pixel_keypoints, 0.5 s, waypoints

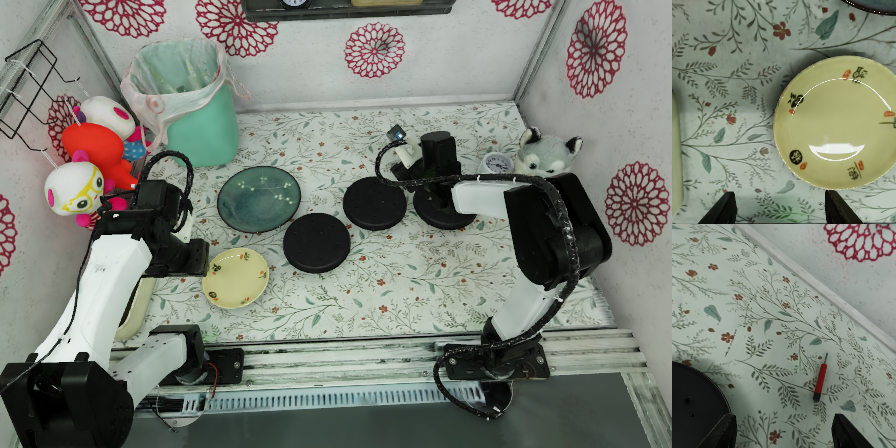R 165 -157 947, -27 -41 87, 76 -64 -7, 55. L -295 87 807, 1 33 94, 100 -3 0, 54. Camera 832, -2 -55 -84

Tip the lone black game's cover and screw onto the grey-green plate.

R579487445542480451552437435 L332540500376563500337565500
